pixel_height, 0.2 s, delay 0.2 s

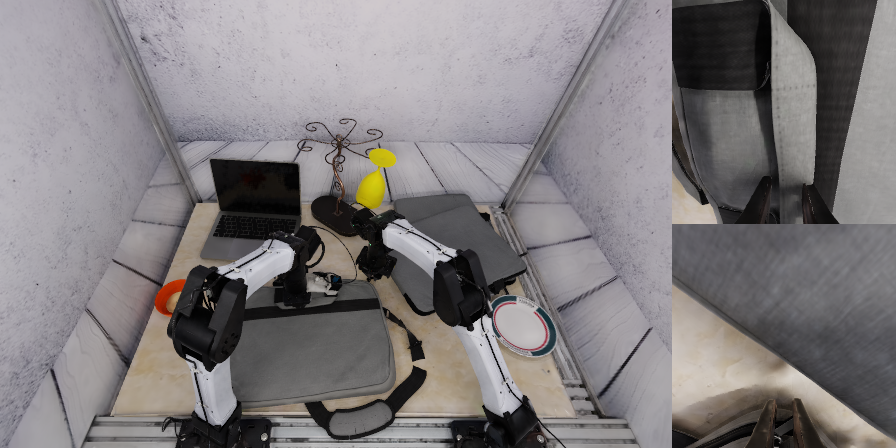R 118 841 538, -1 100 3, 89 2 -46, 10. L -91 812 438, 5 100 1, 11 0 -99, 19. Camera 876, 1 75 66, 100 -1 0

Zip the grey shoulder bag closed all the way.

R381282035502544493490 L300301064501500500487
